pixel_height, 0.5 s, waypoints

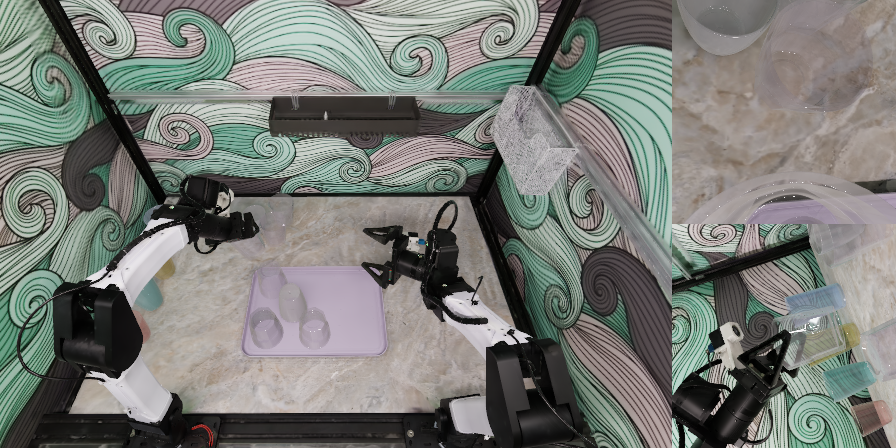R 72 658 480, -83 19 53, 0 94 -33, 96. L -254 700 567, 28 81 52, 94 -33 0, 82. Camera 877, 0 76 65, 100 1 0

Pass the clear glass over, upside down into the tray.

R360249218518490501501 L260228233486488447485
